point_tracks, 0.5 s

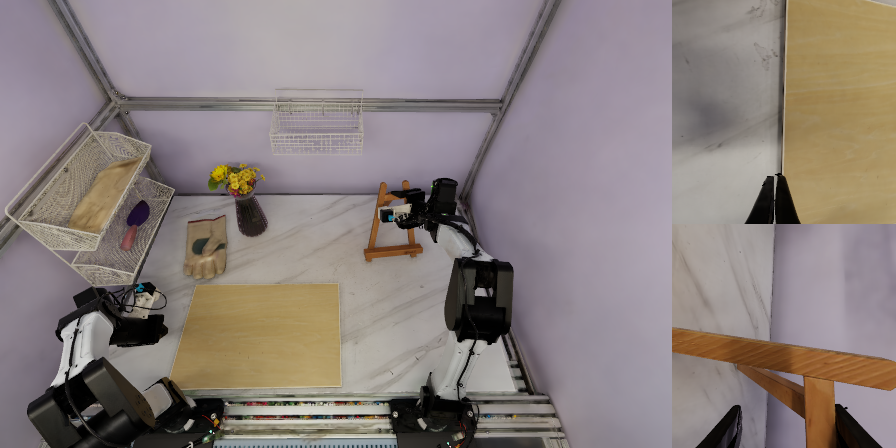R 179 -61 959, -53 -27 80, -4 -94 -34, 62. L -453 281 828, 19 33 93, 98 -15 -15, 0. Camera 902, 1 -63 -78
0: (424.9, 213.3, 0.862)
1: (394.6, 216.7, 0.973)
2: (395.3, 190.5, 0.945)
10: (126.2, 330.4, 0.717)
11: (166.4, 330.7, 0.827)
12: (159.5, 331.5, 0.830)

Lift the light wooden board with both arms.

0: (425.2, 210.6, 0.859)
1: (394.8, 212.4, 0.970)
2: (395.3, 186.3, 0.937)
10: (126.1, 330.4, 0.717)
11: (166.3, 330.8, 0.827)
12: (159.5, 331.5, 0.830)
